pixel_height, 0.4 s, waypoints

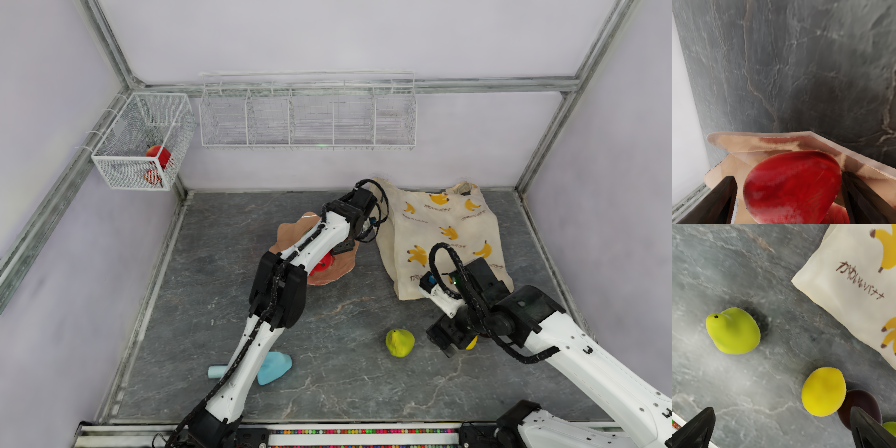R 235 740 324, -20 92 33, 72 -9 69, 96. L -18 836 641, -28 81 51, 26 58 -78, 74. Camera 891, 0 78 63, 100 1 0

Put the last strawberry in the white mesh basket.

R478302208504556512501 L331234054499500501432
